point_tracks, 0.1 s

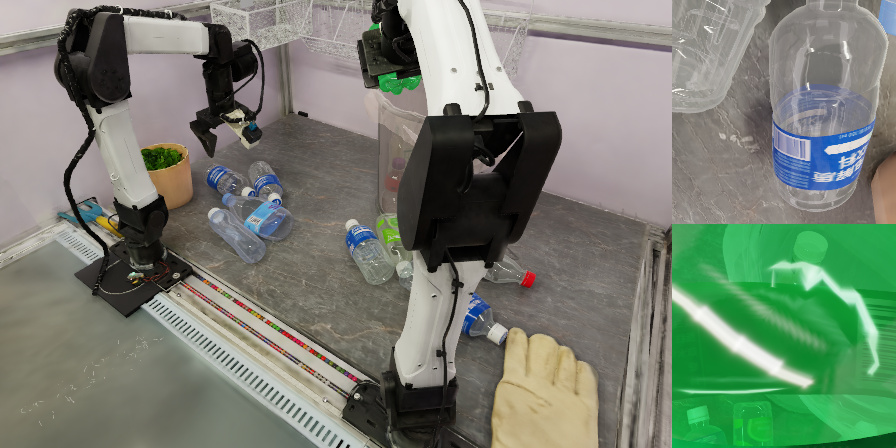R 100 -233 616, 12 10 99, 98 -18 -10, 70. L -263 -194 939, -9 70 71, -64 51 -58, 91. Camera 577, 0 -78 -63
0: (403.7, 31.6, 0.497)
1: (371.1, 82.7, 0.620)
2: (428.1, 70.3, 0.611)
10: (220.9, 97.0, 0.854)
11: (207.9, 152.6, 0.907)
12: (245.0, 134.8, 0.971)

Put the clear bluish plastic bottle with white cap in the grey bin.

0: (403.4, 33.8, 0.499)
1: (383.7, 82.4, 0.620)
2: (414.9, 75.6, 0.615)
10: (218.0, 99.7, 0.852)
11: (201.5, 155.5, 0.895)
12: (240.1, 140.4, 0.966)
